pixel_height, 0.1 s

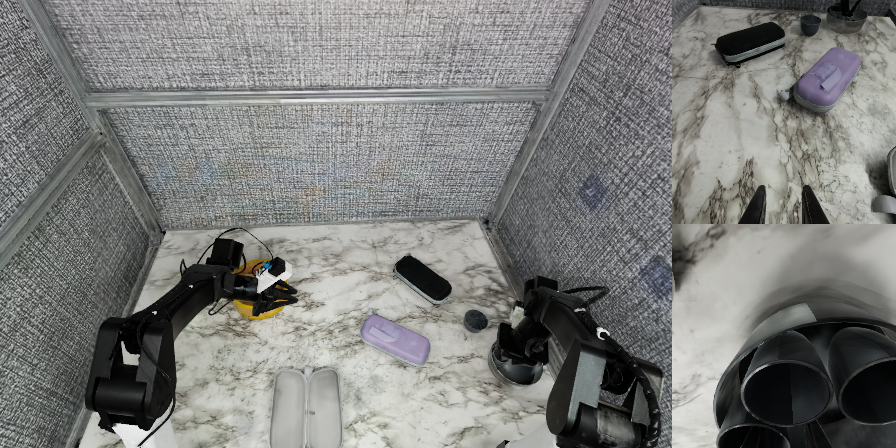R 425 814 333, -1 100 0, 93 0 -37, 23. L -104 721 447, 89 45 12, 14 -2 -99, 21. Camera 864, 0 72 69, 100 -1 0

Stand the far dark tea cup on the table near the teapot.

R509358049500500500477 L292296142500500500501
